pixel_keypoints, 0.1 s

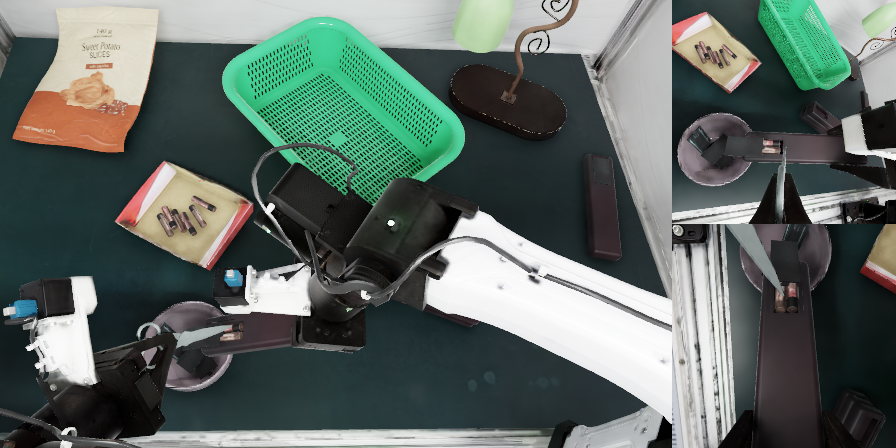R -32 108 572, -35 44 83, -1 -88 47, 47. L -170 120 493, 33 -37 87, 86 -25 -44, 4. Camera 728, 5 -47 -88

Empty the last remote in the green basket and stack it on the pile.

R511588500472655520473629482 L227819516331684514317687510
